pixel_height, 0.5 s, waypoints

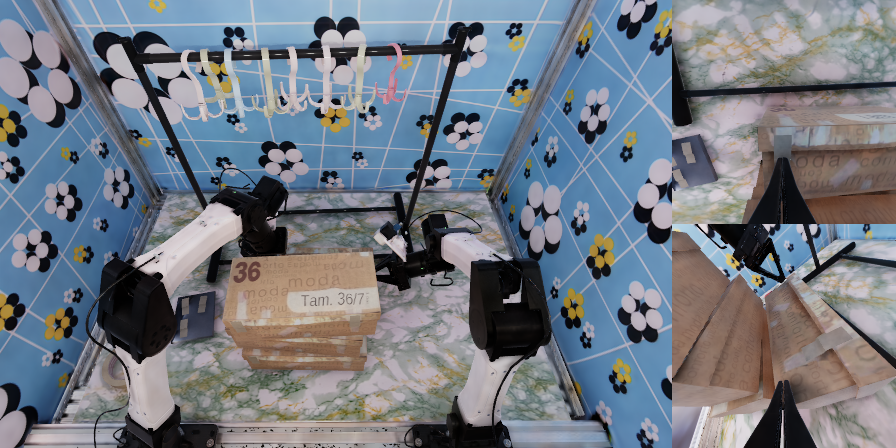R 81 740 451, -91 40 -1, 21 50 84, 0. L -161 727 502, 9 97 23, 100 -9 -1, 0. Camera 879, -1 77 64, 100 1 0

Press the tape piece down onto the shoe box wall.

R373277127501500494500 L275261128497500502500
